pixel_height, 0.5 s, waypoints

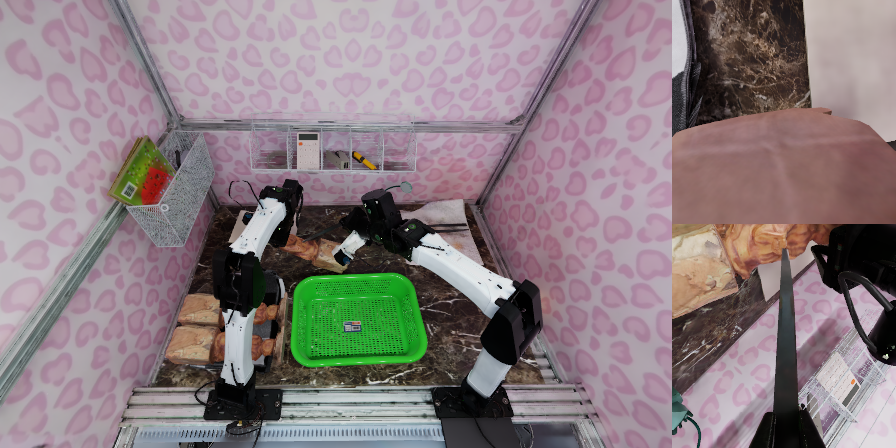R 21 617 525, -55 55 63, -65 -75 9, 15. L -203 747 574, -30 93 21, 15 -17 97, 53. Camera 889, -1 76 65, 100 1 0

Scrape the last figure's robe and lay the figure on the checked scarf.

R342222275501499500485 L278237143501500500460
